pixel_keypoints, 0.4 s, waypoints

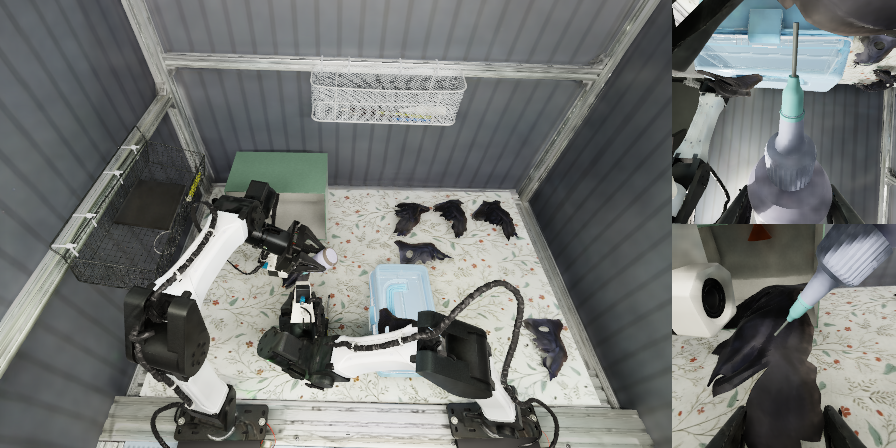R -82 180 805, -8 -60 79, 99 0 11, 46. L -34 79 735, 87 39 30, 10 -73 68, 43. Camera 877, 1 -62 -78

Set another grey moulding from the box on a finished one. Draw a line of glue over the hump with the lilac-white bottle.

R467674500455610501478609499 L430496546479513540477540548
